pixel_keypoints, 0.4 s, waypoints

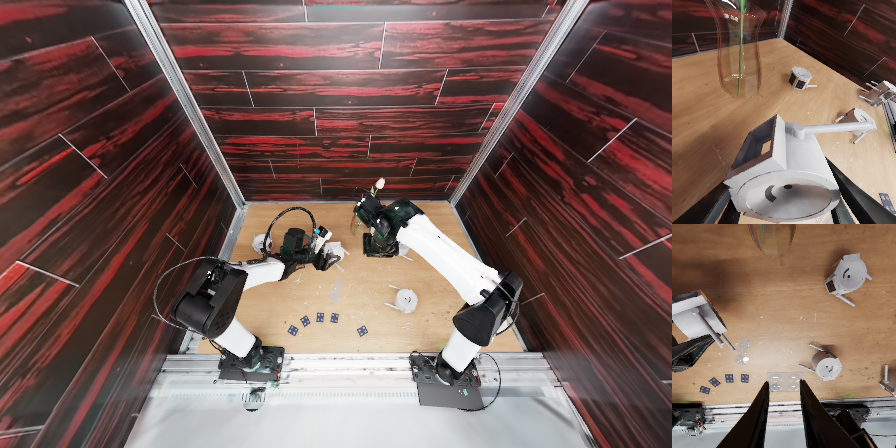R 131 97 663, 2 46 89, 100 3 -4, 32. L -12 114 786, 82 0 57, 52 44 -74, 72. Camera 795, -1 -63 -78

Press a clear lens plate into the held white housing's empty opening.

R546522501533543500546544501 L479548497511551491507533443
